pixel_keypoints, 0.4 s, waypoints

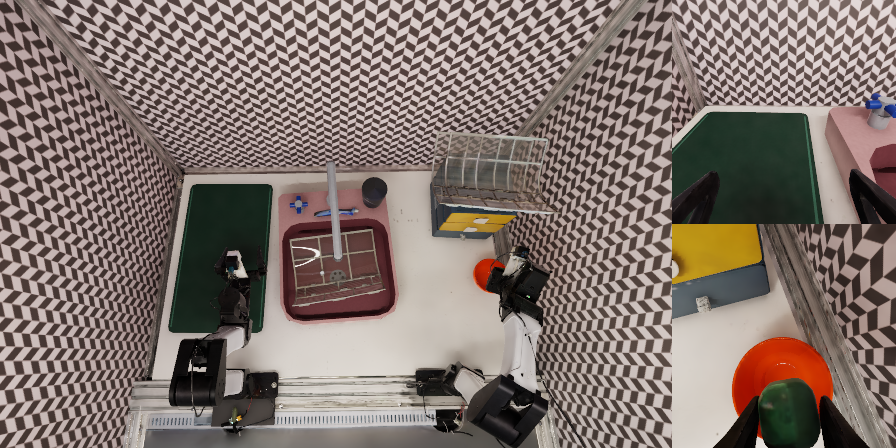R 492 151 1040, 22 -23 95, 94 30 -14, 40. L -280 81 1050, -5 -89 44, 100 -5 1, 93. Camera 1150, 0 -35 -94

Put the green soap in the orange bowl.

R668595548649572544664580547
